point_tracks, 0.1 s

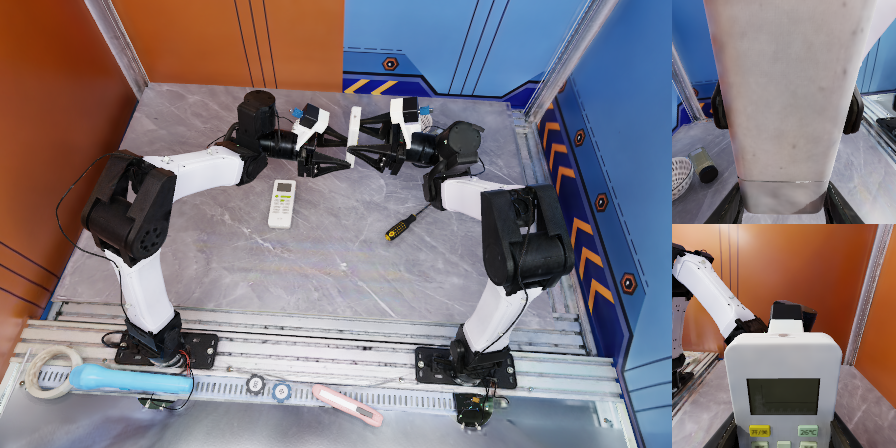R 39 -163 733, -99 -15 -8, 11 -91 40, 52. L 17 -142 787, 99 13 4, -11 91 -41, 51. Camera 842, 1 -50 -86
0: (418.8, 148.0, 0.742)
1: (354.9, 153.3, 0.719)
2: (358.4, 121.6, 0.747)
10: (285.1, 145.1, 0.783)
11: (342.7, 168.4, 0.772)
12: (346.2, 139.0, 0.801)

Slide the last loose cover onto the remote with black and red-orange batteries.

0: (415.7, 158.4, 0.766)
1: (354.7, 156.4, 0.751)
2: (355.6, 143.6, 0.766)
10: (286.7, 157.6, 0.806)
11: (343.6, 175.6, 0.794)
12: (345.6, 152.2, 0.822)
